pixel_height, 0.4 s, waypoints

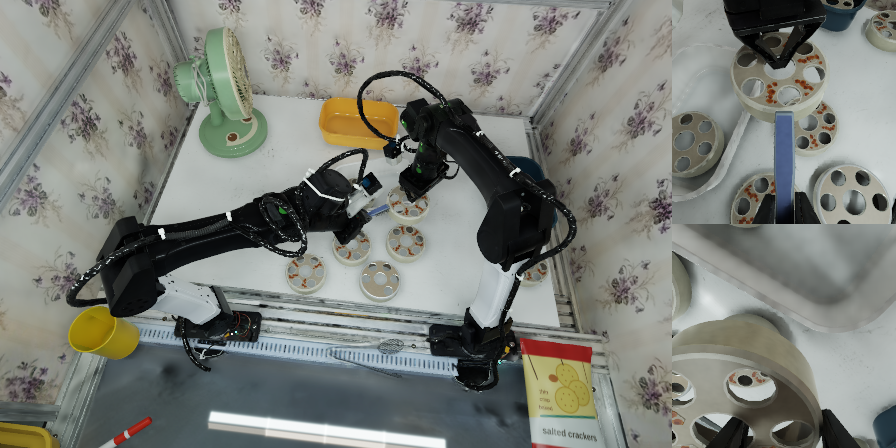R 200 739 500, 1 100 -1, 73 0 68, 40. L 65 701 411, 67 63 38, 49 0 -87, 10. Camera 894, 0 87 49, 100 0 0

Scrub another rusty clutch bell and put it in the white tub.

R417193154500500500460 L374208191499498501490
